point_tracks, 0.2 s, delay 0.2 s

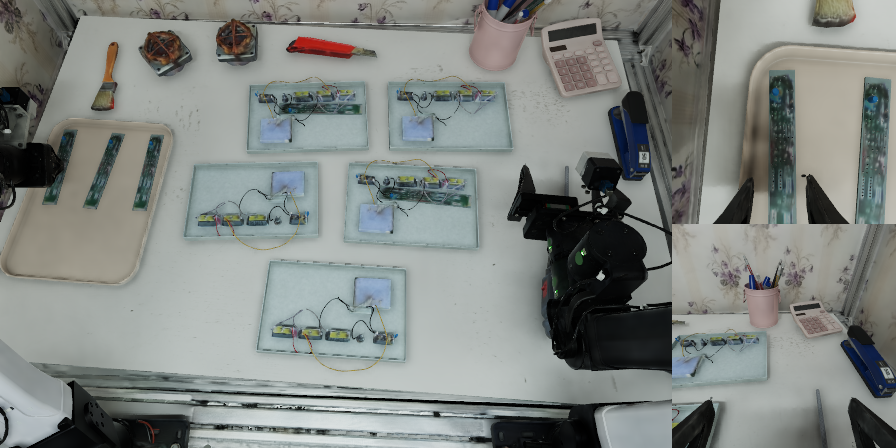R 317 -66 677, 13 -83 54, 99 10 -8, 95. L -485 -97 804, 0 -10 99, 100 0 0, 35. Camera 718, -1 -42 -91
0: (572.9, 250.3, 0.612)
1: (518.9, 173.5, 0.681)
2: (603.2, 180.7, 0.672)
10: (-4.1, 164.5, 0.684)
11: (63.0, 166.1, 0.804)
12: (30.2, 166.1, 0.804)

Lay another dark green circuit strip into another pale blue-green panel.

0: (572.9, 250.2, 0.611)
1: (519.0, 173.4, 0.681)
2: (603.3, 180.6, 0.672)
10: (5.5, 172.6, 0.701)
11: (71.4, 175.5, 0.821)
12: (39.0, 175.5, 0.822)
